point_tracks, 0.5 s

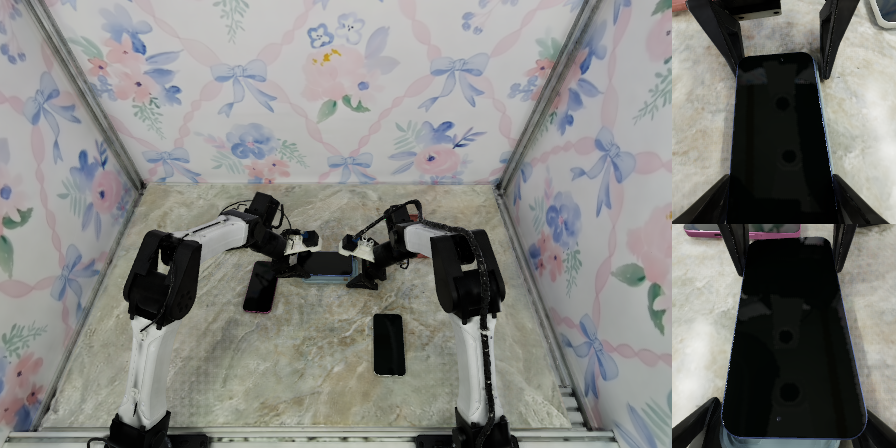R 40 122 1006, -76 40 51, 1 -78 63, 91. L -76 100 991, 71 43 56, -7 84 -54, 72. Camera 872, 0 -63 -78
0: (388.8, 253.6, 0.945)
1: (351.5, 288.2, 0.972)
2: (350.9, 252.6, 1.041)
10: (270.3, 244.0, 0.923)
11: (305.2, 278.2, 0.966)
12: (309.1, 246.9, 1.016)

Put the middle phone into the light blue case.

10: (273.4, 245.7, 0.925)
11: (308.3, 278.0, 0.969)
12: (311.5, 251.0, 1.014)
